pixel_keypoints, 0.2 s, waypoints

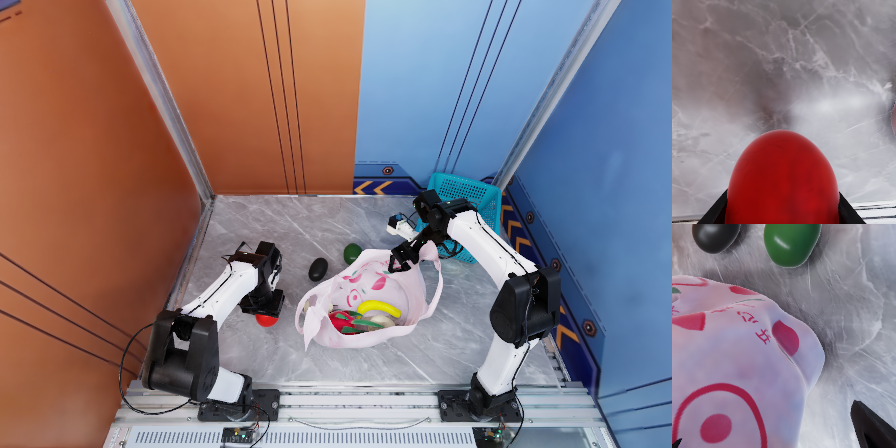R 193 113 866, -38 59 71, 75 -26 61, 95. L -197 254 858, -2 67 74, 99 12 -8, 58. Camera 905, 1 -63 -78

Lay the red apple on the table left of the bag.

R585541487548595443565569482 L423608517442639519419633519
